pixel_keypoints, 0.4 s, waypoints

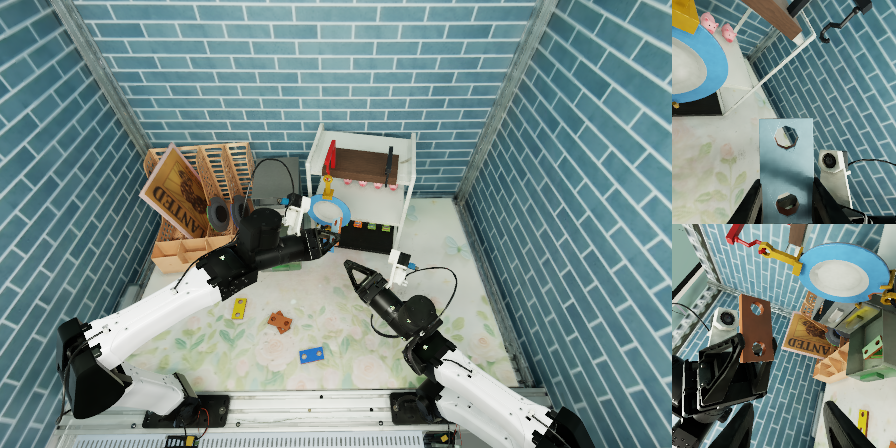R 34 101 704, -67 -66 34, 14 33 93, 51. L -9 33 699, 82 -18 54, 53 -13 -84, 33. Camera 894, 1 -64 -77

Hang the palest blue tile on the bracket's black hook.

R584620478531581516547574510 L494536478526495531508493499
